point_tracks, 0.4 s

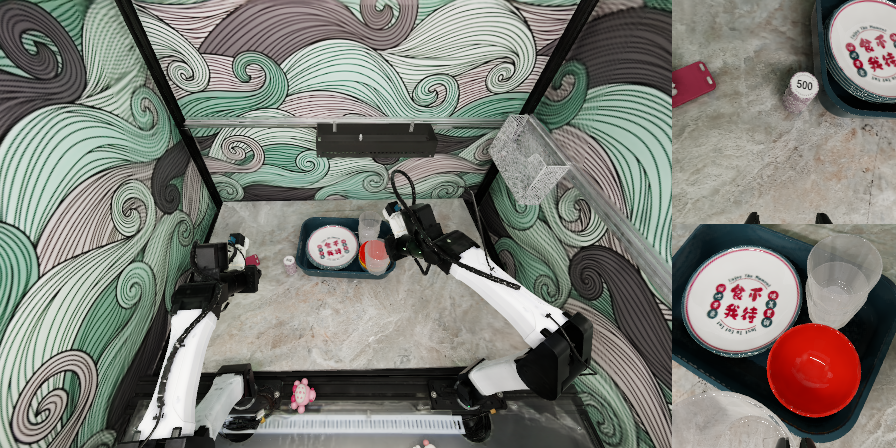R 153 55 799, -34 1 94, 90 -29 33, 7. L -230 138 761, 19 -1 98, 98 -5 -19, 29. Camera 884, 0 -65 -76
0: (413.2, 245.1, 0.686)
1: (384.3, 244.1, 0.794)
2: (392.2, 241.2, 0.803)
10: (228.5, 283.2, 0.643)
11: (261.5, 273.4, 0.756)
12: (245.3, 273.8, 0.765)

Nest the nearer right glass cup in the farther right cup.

0: (409.4, 223.3, 0.711)
1: (381.3, 222.9, 0.818)
2: (386.8, 220.9, 0.825)
10: (228.5, 283.1, 0.643)
11: (261.6, 273.4, 0.756)
12: (245.3, 273.7, 0.765)
